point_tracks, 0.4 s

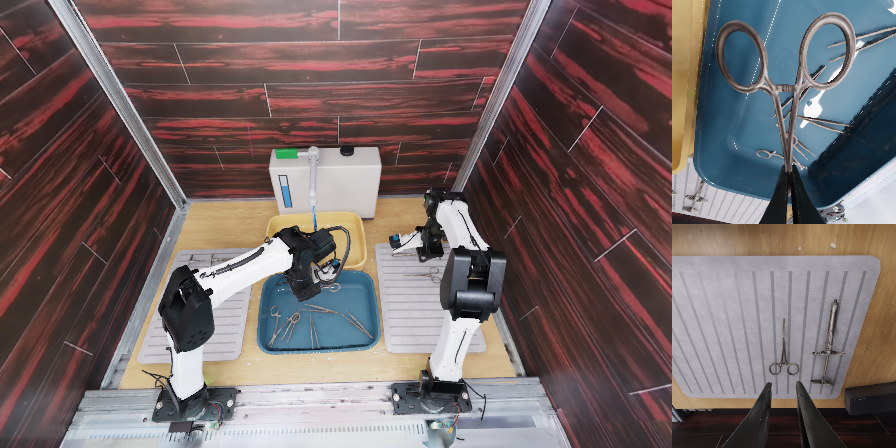R 269 103 910, -4 64 76, 2 -76 65, 24. L -90 202 833, 0 64 77, 48 68 -56, 5. Camera 894, 0 -63 -77
0: (433.0, 232.9, 0.819)
1: (422.9, 262.6, 0.896)
2: (420.5, 251.0, 0.924)
10: (301.0, 273.2, 0.741)
11: (306.5, 297.9, 0.826)
12: (302.9, 290.9, 0.840)

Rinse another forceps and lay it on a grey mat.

0: (429.7, 246.7, 0.787)
1: (418.4, 277.2, 0.861)
2: (413.1, 264.8, 0.889)
10: (302.0, 266.9, 0.754)
11: (311.1, 280.2, 0.860)
12: (308.1, 274.4, 0.868)
